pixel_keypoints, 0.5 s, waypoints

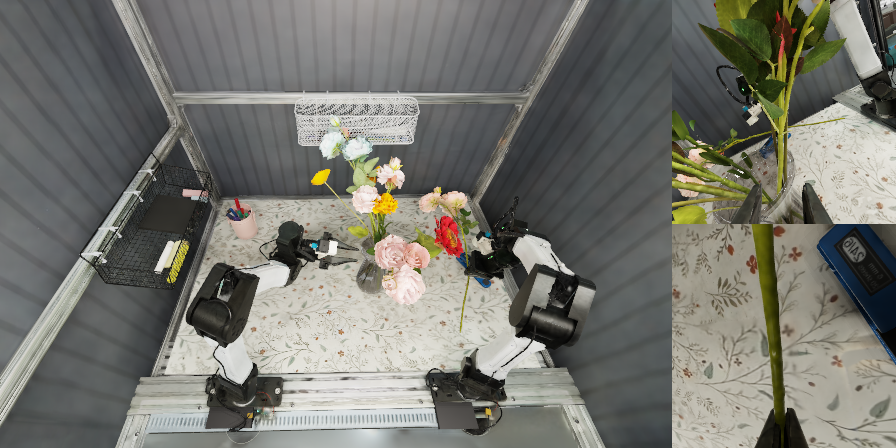R 436 159 901, -30 43 85, 93 32 16, 4. L 50 87 770, 99 10 -12, -13 97 -22, 24. Camera 894, 0 -63 -78

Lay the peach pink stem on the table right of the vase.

R650571562622585554625588552 L476540502517560500518533504
